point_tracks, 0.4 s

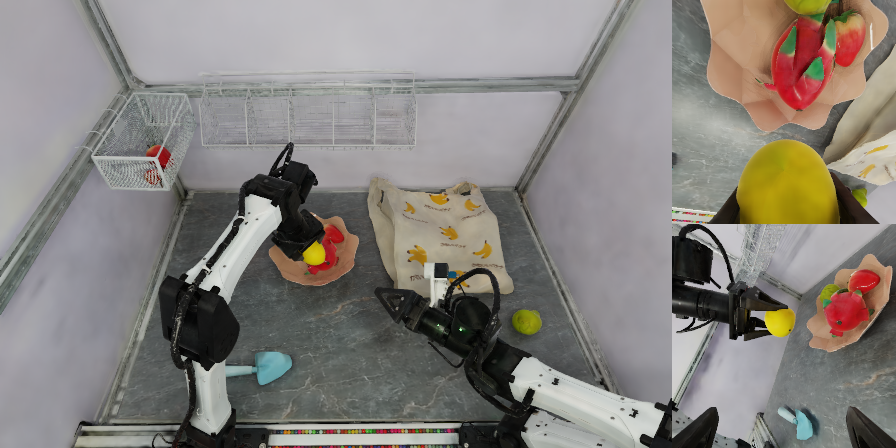R 107 152 746, -78 -39 48, 38 32 87, 91. L -65 59 844, 23 47 85, 71 -68 18, 48. Camera 891, -1 -63 -78
0: (440.0, 327.3, 0.688)
1: (379.8, 292.8, 0.698)
2: (393.4, 300.2, 0.795)
10: (291.6, 224.8, 0.741)
11: (319.0, 238.9, 0.850)
12: (298.0, 258.8, 0.837)

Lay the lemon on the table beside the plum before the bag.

0: (439.7, 326.4, 0.687)
1: (379.4, 291.7, 0.696)
2: (393.0, 299.0, 0.794)
10: (312.5, 249.1, 0.710)
11: (351.1, 266.4, 0.789)
12: (345.3, 276.1, 0.787)
